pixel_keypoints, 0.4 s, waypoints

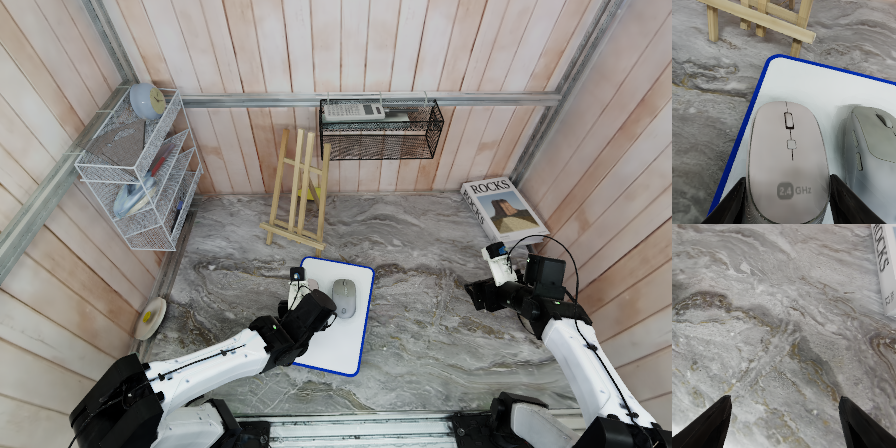R 365 147 831, -20 -8 98, 96 -23 18, 76. L -72 195 828, 5 -17 99, 100 -8 -6, 56. Camera 881, 0 -63 -77

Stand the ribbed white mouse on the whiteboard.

R680609500627596500663581500 L466654524485620521462622520
